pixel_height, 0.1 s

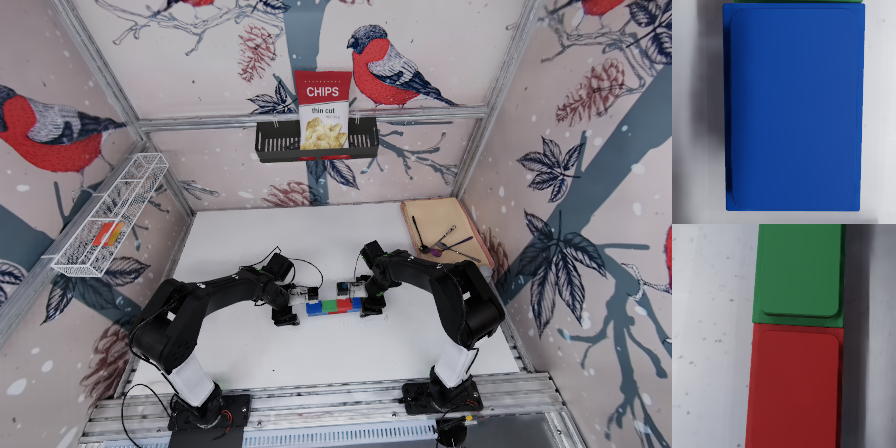R 68 842 396, -38 93 -5, -12 1 99, 71. L -143 852 375, 36 93 4, 11 -1 -99, 71. Camera 871, -1 75 66, 100 2 0

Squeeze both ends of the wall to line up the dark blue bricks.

R360304019500501499501 L296311021500500499501
